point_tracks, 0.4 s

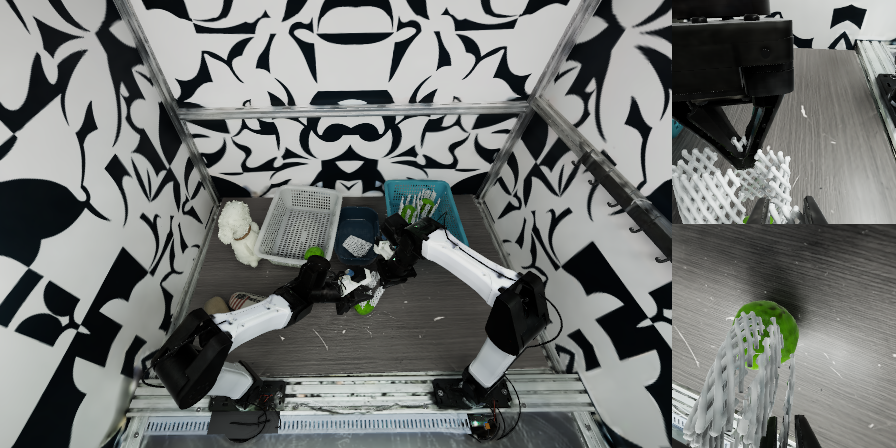R 143 176 836, -28 66 70, 92 -3 39, 12. L 89 195 794, 93 12 35, 14 77 -63, 17. Camera 907, 0 -63 -78
0: (402.5, 260.6, 0.752)
1: (379.7, 284.4, 0.830)
2: (389.1, 283.3, 0.842)
10: (327.6, 292.3, 0.752)
11: (369.3, 299.7, 0.783)
12: (366.5, 287.7, 0.806)

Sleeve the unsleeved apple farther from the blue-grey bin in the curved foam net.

0: (402.4, 262.1, 0.750)
1: (378.8, 285.0, 0.828)
2: (387.9, 283.8, 0.842)
10: (327.5, 292.3, 0.752)
11: (369.0, 298.7, 0.785)
12: (366.7, 288.5, 0.804)
